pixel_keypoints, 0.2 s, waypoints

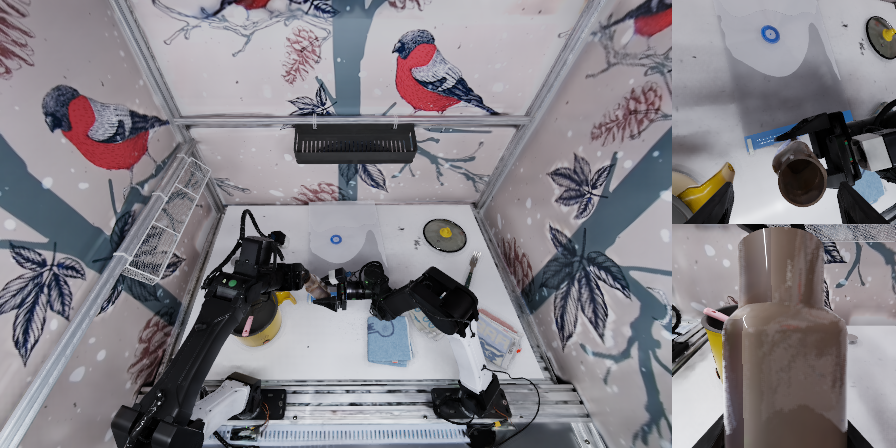R -58 211 845, -100 4 -1, -3 -75 66, 58. L -114 138 755, 43 6 90, 90 -9 -42, 70. Camera 897, 0 -64 -77

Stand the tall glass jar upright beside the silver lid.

R520599500481610516482594485 L441594520482584514453586518
